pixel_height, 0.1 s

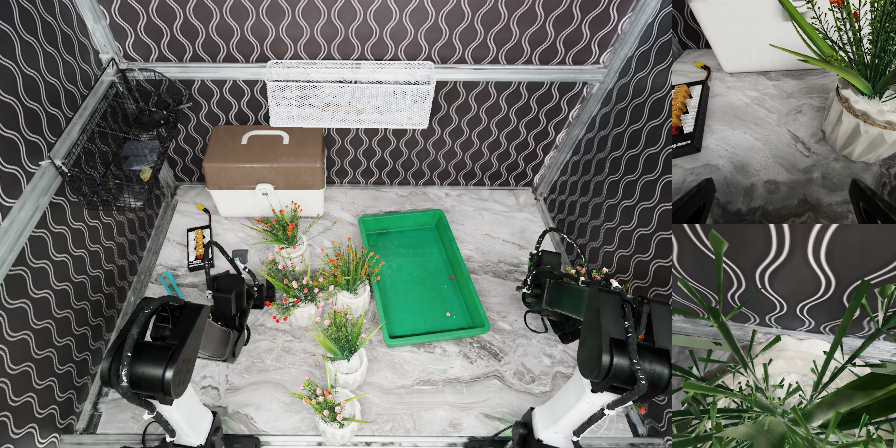R 565 845 415, 77 64 8, 13 -2 -99, 91. L -210 831 513, 0 42 91, 100 4 -2, 99. Camera 894, 1 77 63, 100 -1 0

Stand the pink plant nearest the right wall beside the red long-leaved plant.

R576320040501504493494 L249276064
